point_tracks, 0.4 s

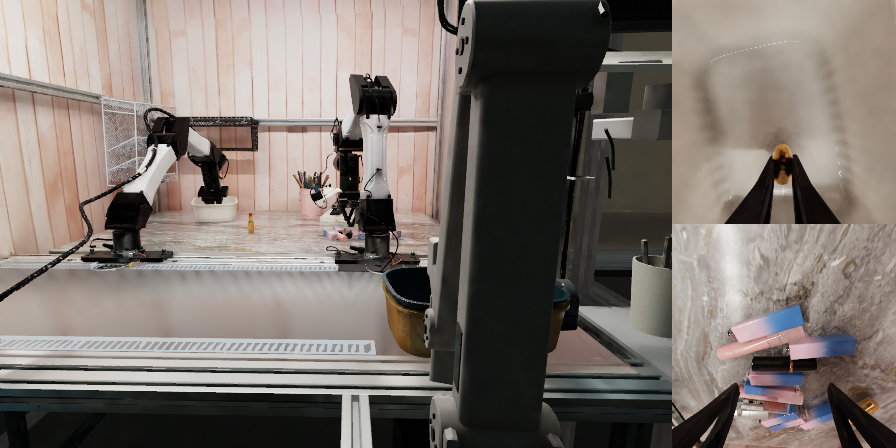R 40 -13 1268, 1 98 18, -7 -18 98, 94. L -456 -52 1586, -3 82 57, 100 0 5, 19. Camera 278, 0 -98 -19
0: (349.1, 180.4, 1.246)
1: (351.1, 223.2, 1.212)
2: (347.2, 216.8, 1.324)
10: (211.9, 182.7, 1.517)
11: (221.5, 210.2, 1.587)
12: (211.2, 210.3, 1.585)

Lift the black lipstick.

0: (348.9, 182.5, 1.248)
1: (350.8, 225.2, 1.213)
2: (346.9, 218.9, 1.325)
10: (211.9, 182.4, 1.517)
11: (223.3, 209.8, 1.588)
12: (209.6, 209.9, 1.585)
